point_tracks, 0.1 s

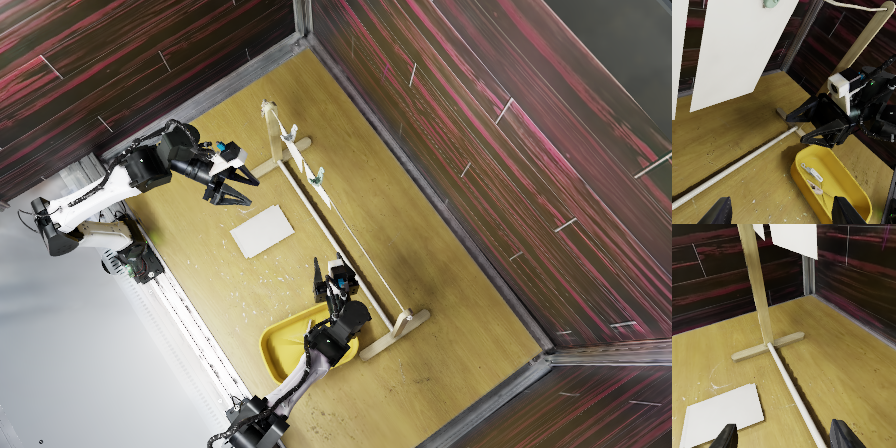R -20 87 1464, -25 -88 40, 96 -20 18, 49. L -192 -73 1369, 89 40 20, -21 77 -60, 55. Camera 1675, 0 -23 -97
0: (340.6, 307.7, 1.416)
1: (313.5, 263.5, 1.457)
2: (341.7, 257.5, 1.470)
10: (199.2, 168.8, 1.346)
11: (244.7, 203.9, 1.347)
12: (254.7, 179.3, 1.392)

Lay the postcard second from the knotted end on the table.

0: (348.0, 294.5, 1.413)
1: (316.0, 251.8, 1.438)
2: (343.8, 241.9, 1.447)
10: (205.9, 164.6, 1.311)
11: (253.0, 200.5, 1.317)
12: (263.4, 172.5, 1.353)
